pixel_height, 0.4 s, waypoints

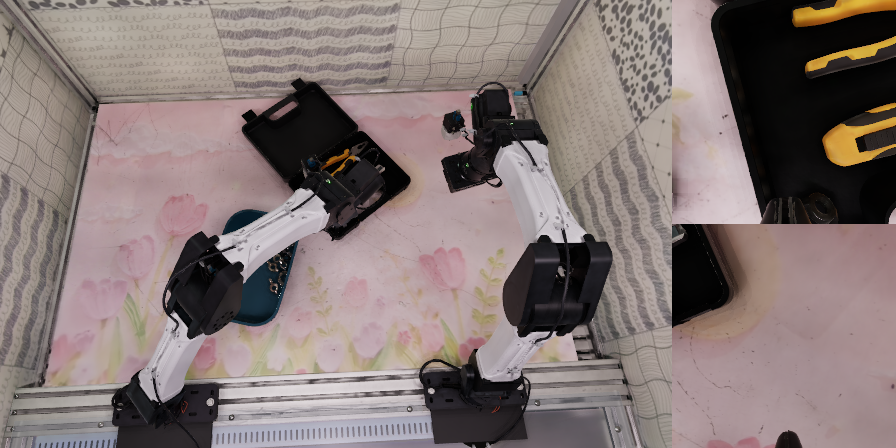R 251 785 424, -8 97 24, 95 1 30, 0. L -26 857 386, -16 90 41, 92 -2 39, 6. Camera 924, 0 92 38, 100 0 0

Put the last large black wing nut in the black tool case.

R456179138 L324211040502500504512
